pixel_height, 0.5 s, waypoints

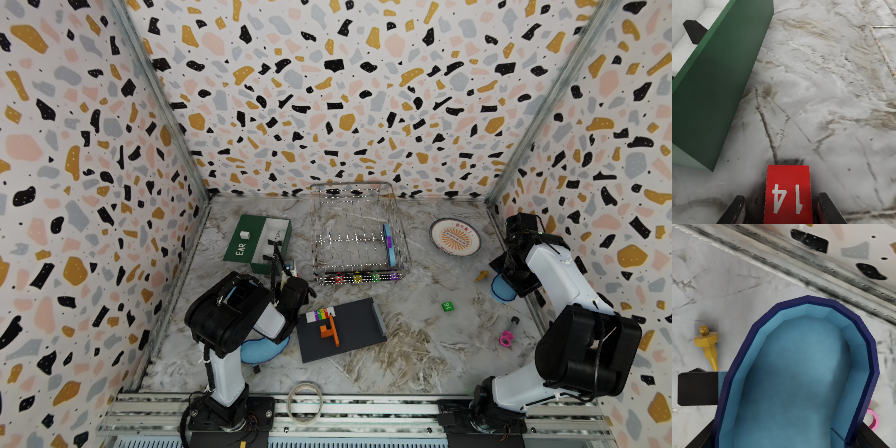R 507 727 408, 38 92 13, 41 -4 -91, 68. L -126 853 474, -6 50 86, 100 -1 8, 39. Camera 870, 1 77 64, 100 -2 0

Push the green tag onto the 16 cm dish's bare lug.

R513281145500501499486 L300302063488533505501
